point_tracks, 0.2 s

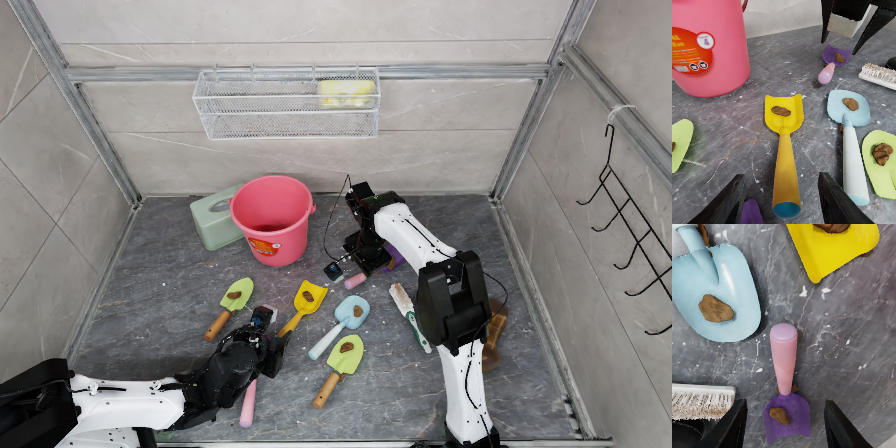R 65 105 954, -11 57 82, -58 -70 41, 50. L -130 235 844, 39 -36 85, 90 33 -27, 51. Camera 888, -1 -65 -76
0: (371.1, 240.9, 0.856)
1: (370.9, 277.3, 0.940)
2: (353.5, 256.0, 0.968)
10: (244.4, 368.4, 0.742)
11: (290.8, 337.8, 0.834)
12: (262.8, 324.7, 0.854)

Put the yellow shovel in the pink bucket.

0: (371.1, 240.9, 0.856)
1: (370.8, 277.2, 0.940)
2: (353.6, 256.1, 0.968)
10: (249.8, 365.8, 0.756)
11: (295.4, 334.3, 0.844)
12: (268.3, 322.0, 0.865)
